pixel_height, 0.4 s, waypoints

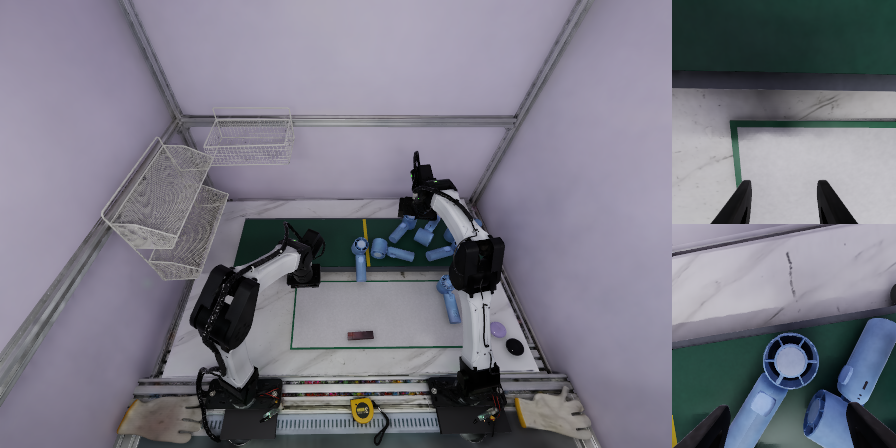R 290 761 665, 4 91 41, 99 2 -13, 81. L -89 842 427, 4 99 14, 100 -5 2, 40. Camera 894, 1 78 63, 100 -1 0

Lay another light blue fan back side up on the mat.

R414215135500502498501 L304288044495500506499
